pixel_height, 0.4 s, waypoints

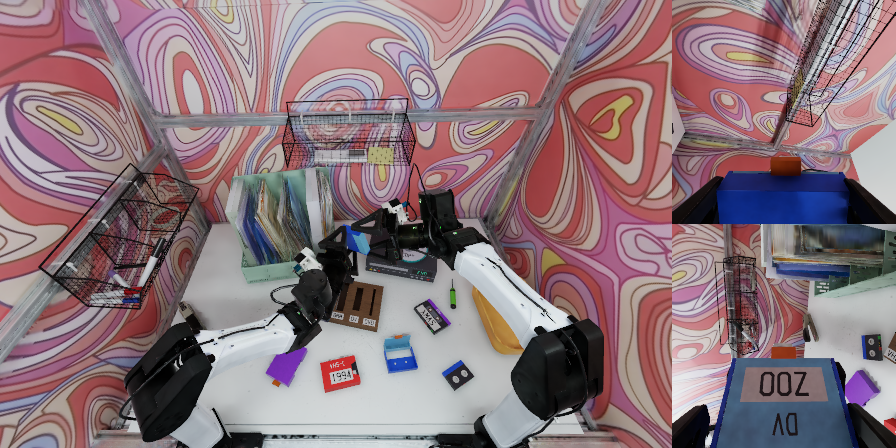R 47 523 461, -94 28 19, 29 96 3, 90. L 8 540 472, 34 -13 93, -28 -96 -3, 79. Camera 843, -2 71 70, 100 3 0

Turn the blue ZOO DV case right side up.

R363240316499501501500 L347241303500500500460
